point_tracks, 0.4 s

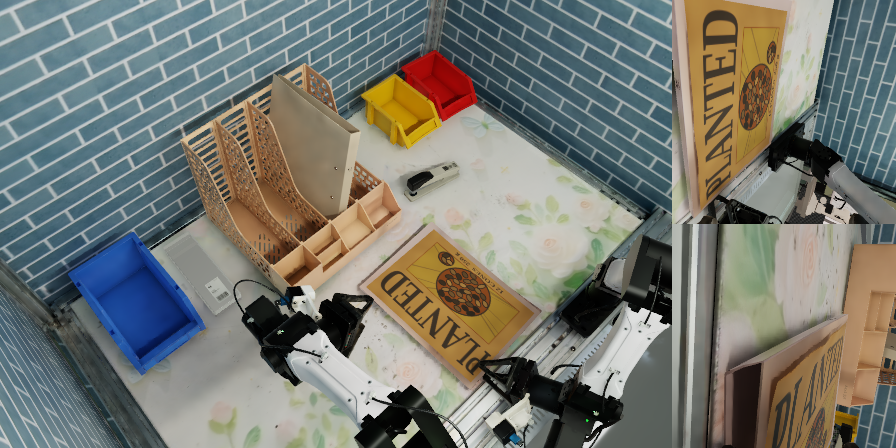R 292 286 1113, -78 -19 59, -34 -66 -67, 43. L 46 159 1015, 66 -27 70, 22 -82 -53, 57. Camera 1124, -1 -55 -84
0: (549.8, 395.1, 1.042)
1: (490.1, 380.0, 1.134)
2: (484.7, 364.1, 1.092)
10: (315.5, 342.6, 0.931)
11: (367.8, 297.8, 0.995)
12: (356.9, 330.0, 1.035)

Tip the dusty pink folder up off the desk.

0: (533.9, 389.5, 1.050)
1: (475.3, 376.2, 1.141)
2: (469.7, 359.6, 1.099)
10: (317.0, 347.1, 0.931)
11: (366.5, 299.0, 0.995)
12: (360.6, 333.1, 1.032)
